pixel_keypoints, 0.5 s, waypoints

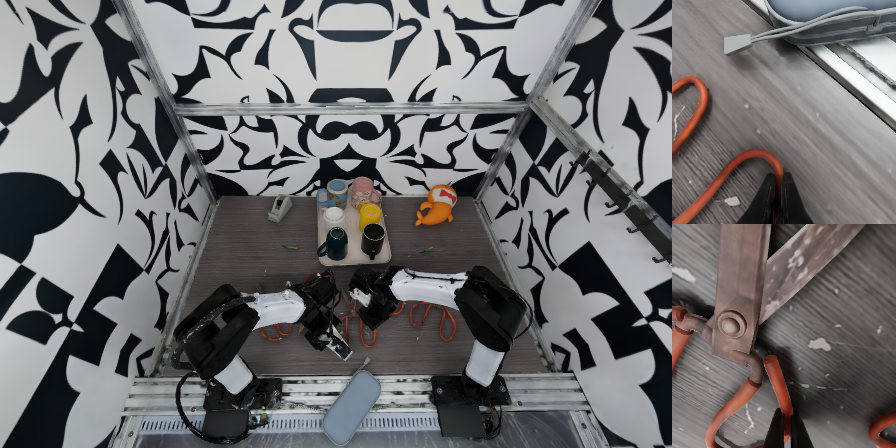R 111 309 890, -11 68 72, 77 -40 50, 6. L 1 356 844, 47 73 50, -70 65 -29, 8. Camera 901, 1 -63 -78

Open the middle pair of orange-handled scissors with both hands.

R544619500533649501537645496 L479645499496683500500675498
